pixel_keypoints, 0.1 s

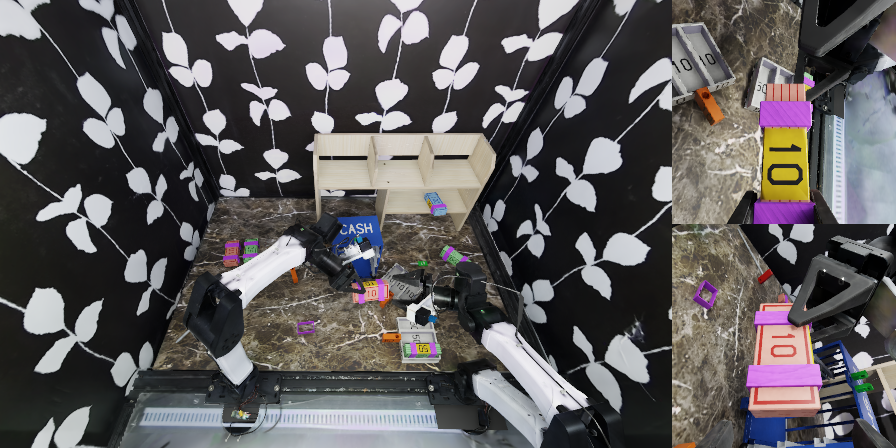R 168 183 750, -93 -7 36, -4 -96 -28, 74. L 64 172 752, 74 61 29, 13 28 -95, 31. Camera 883, 1 -64 -77

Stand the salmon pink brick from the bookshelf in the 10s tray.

R614605504566615503570565501 L491555497524597507522588487
